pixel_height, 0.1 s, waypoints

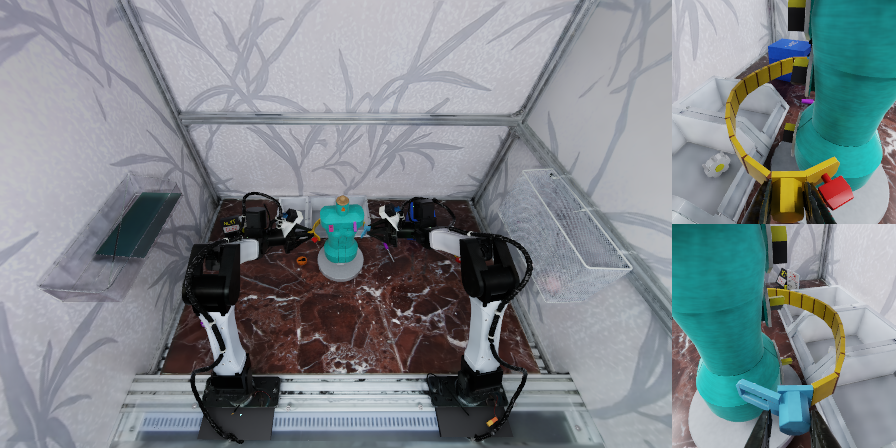R 128 745 583, -95 25 17, 18 2 98, 23. L -87 746 568, 92 24 32, 33 0 -94, 17. Camera 887, 1 77 63, 100 -1 0

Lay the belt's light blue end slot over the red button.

R371230143500499500499 L309234141499501500487
